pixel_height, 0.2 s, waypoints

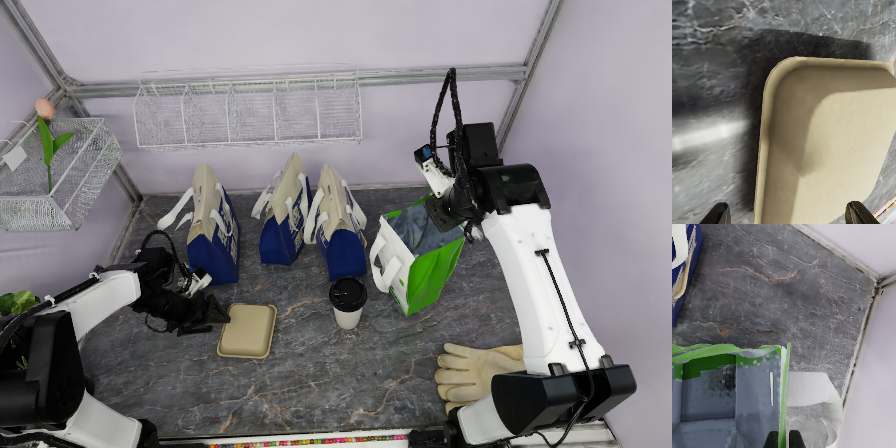R 205 503 460, 4 80 60, 86 -33 39, 4. L -295 764 342, 56 83 4, 82 -56 7, 61. Camera 824, -1 77 64, 100 2 0

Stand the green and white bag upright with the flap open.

R447212307502500495497 L215323060500500500501
